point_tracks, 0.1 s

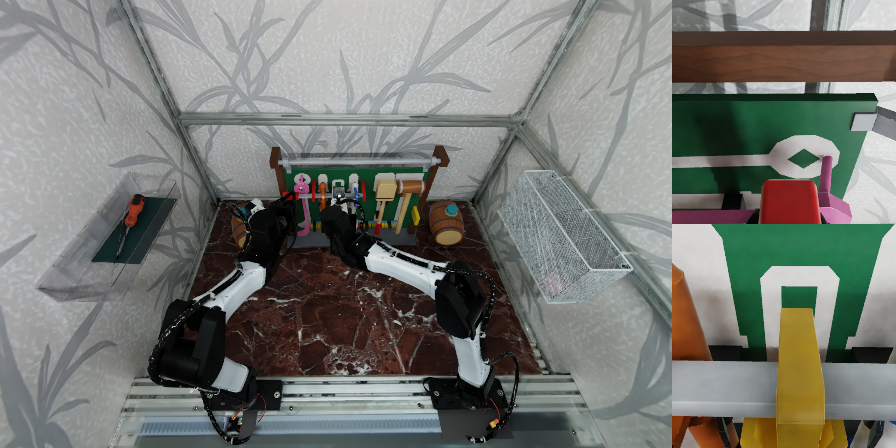R 5 -51 860, -4 -59 81, 100 -2 3, 32. L -130 -79 817, 22 -75 62, 1 -64 -77, 20. Camera 883, 1 -64 -77
0: (339.4, 231.1, 0.763)
1: (329.3, 208.0, 0.859)
2: (345.8, 207.8, 0.861)
10: (278.3, 228.3, 0.743)
11: (291.8, 192.9, 0.802)
12: (293.3, 202.3, 0.833)

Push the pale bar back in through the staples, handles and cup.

0: (339.4, 231.1, 0.763)
1: (334.4, 207.9, 0.860)
2: (340.8, 207.9, 0.861)
10: (281.9, 228.4, 0.744)
11: (295.0, 195.4, 0.811)
12: (295.7, 200.2, 0.826)
